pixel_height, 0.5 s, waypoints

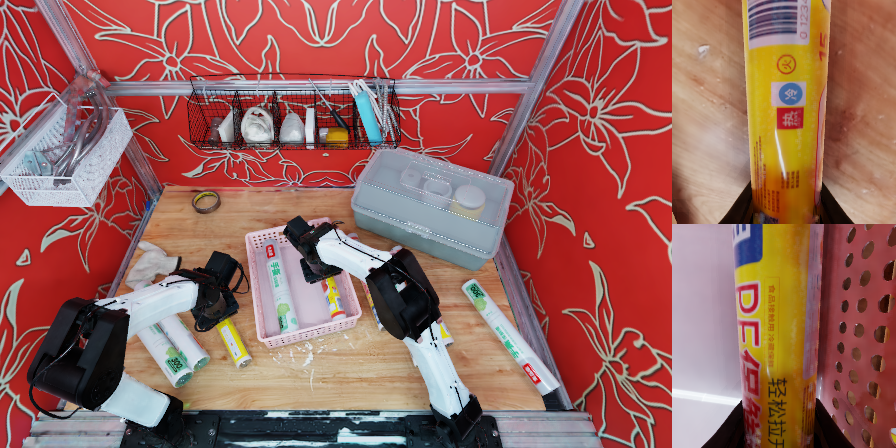R -37 838 525, 8 95 31, 95 -17 27, 39. L -313 857 406, -15 97 21, 82 0 57, 39. Camera 874, 0 77 64, 100 1 0

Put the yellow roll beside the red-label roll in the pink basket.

R330274056490500491510 L223292105513541488486
